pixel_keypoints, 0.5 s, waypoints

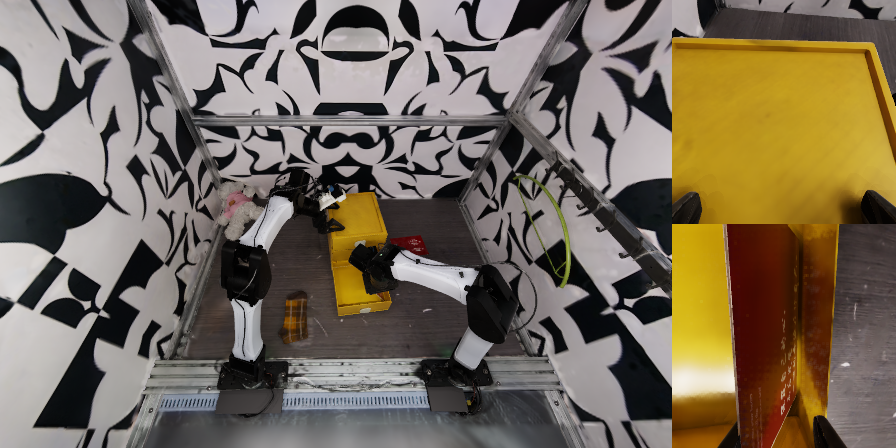R 147 211 863, 13 42 90, 98 -21 -4, 34. L 8 -25 868, 82 24 52, 16 77 -61, 89. Camera 894, 2 -63 -78

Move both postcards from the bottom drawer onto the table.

R545578495537591496549587497 L472478512504514510498475518
